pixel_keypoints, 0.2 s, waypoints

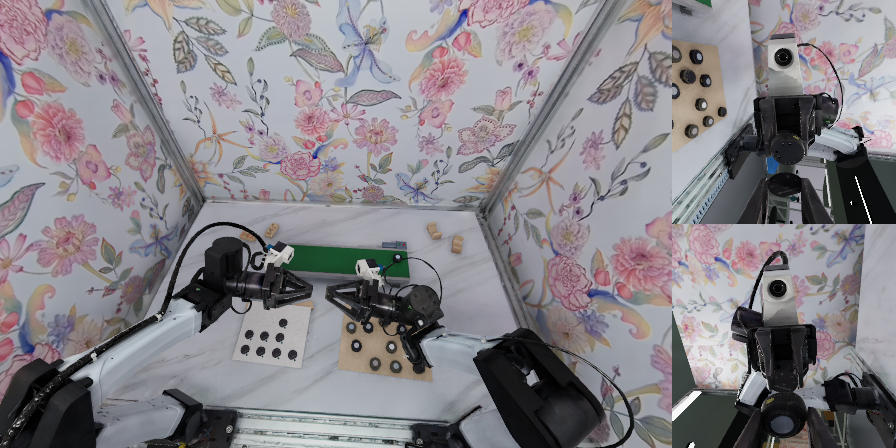R -5 156 619, -97 -22 3, -14 68 72, 30. L -66 148 616, 99 13 10, 16 -64 -75, 24. Camera 809, -1 -65 -76

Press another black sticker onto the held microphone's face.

R550623500499597503496611495 L416591500471594504470605496
